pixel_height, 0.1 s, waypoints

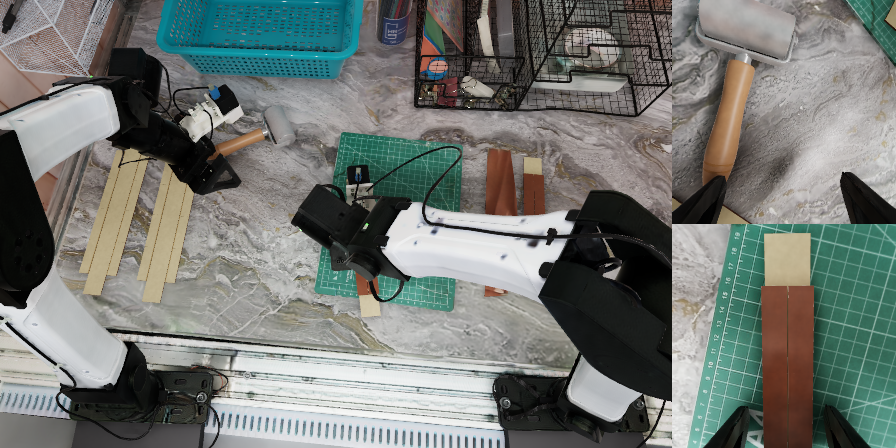R 16 701 237, -3 93 37, 100 0 8, 52. L -219 673 368, 47 88 12, 59 -21 -78, 85. Camera 721, -3 93 36, 100 4 0

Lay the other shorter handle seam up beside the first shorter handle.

R363244015500499501501 L198174067492466516501
